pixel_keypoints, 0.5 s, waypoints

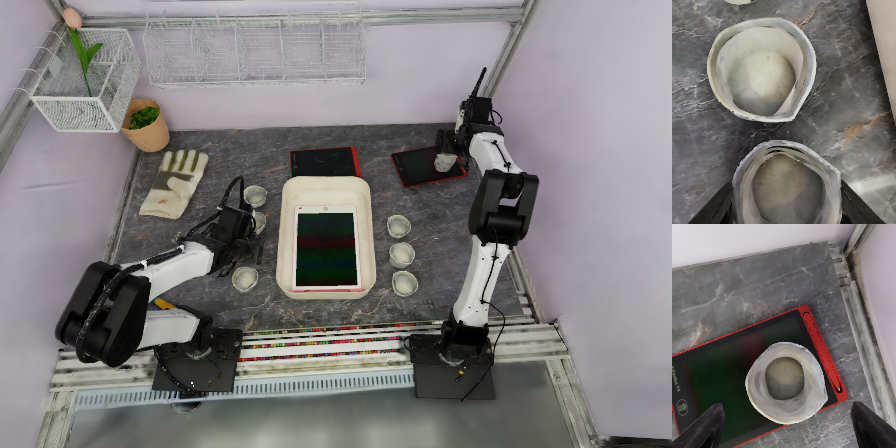R 354 -234 1068, 5 -12 99, 99 13 -4, 89. L -237 65 972, 8 2 100, 99 14 -8, 61. Camera 916, 2 -50 -87

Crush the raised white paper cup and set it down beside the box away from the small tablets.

R629379501597382501636390500 L398539500426538501399532499
